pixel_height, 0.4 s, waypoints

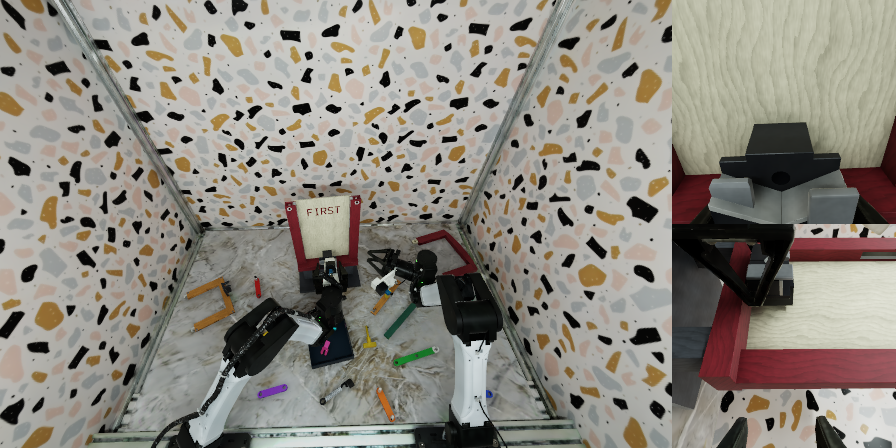R 100 734 531, -90 0 44, 0 -100 0, 40. L -41 759 515, -9 1 100, 100 2 9, 69. Camera 865, -2 73 68, 100 2 0

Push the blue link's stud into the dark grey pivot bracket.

R377264123458514514501 L328275098495499500499
